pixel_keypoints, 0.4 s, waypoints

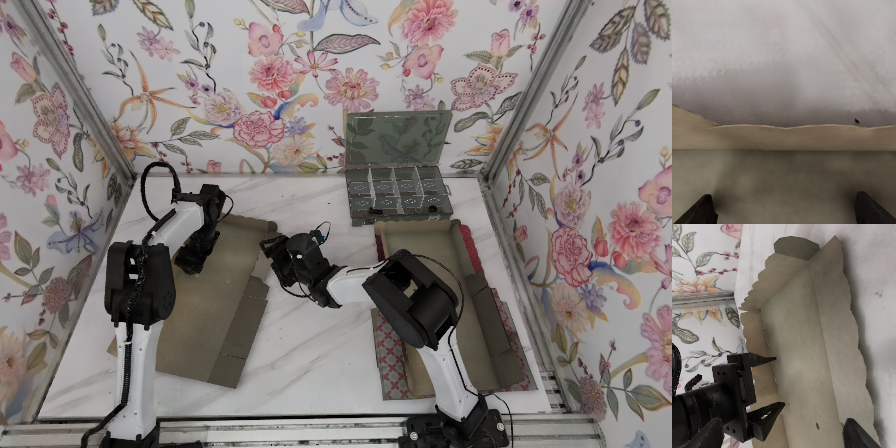R -167 77 968, -69 -21 69, 31 77 55, 69. L -378 93 1030, -39 52 76, 20 -76 62, 80. Camera 900, 2 -61 -79

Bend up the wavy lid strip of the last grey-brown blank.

R465577519429540524445580522 L365519510368527512351577509
